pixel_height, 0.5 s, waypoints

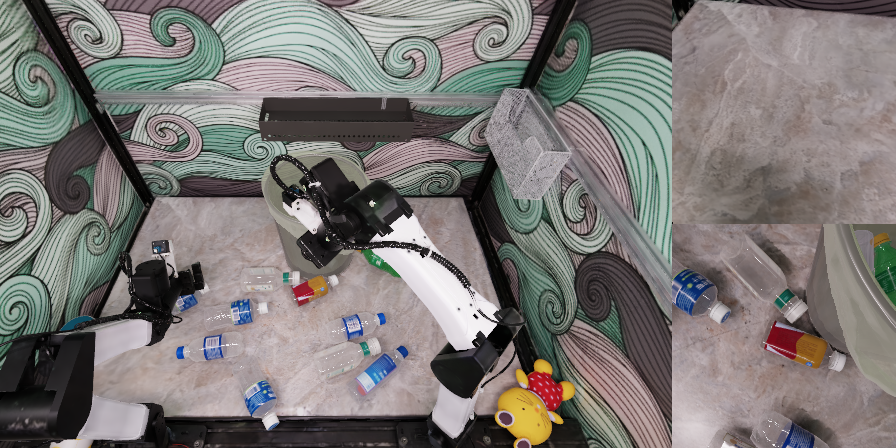R -37 557 420, -36 86 37, 66 -5 75, 51. L -405 769 507, -16 46 88, 98 1 17, 94. Camera 881, 1 76 65, 100 -1 0

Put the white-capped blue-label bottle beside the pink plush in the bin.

R284320220476521493530 L179268112500500500501
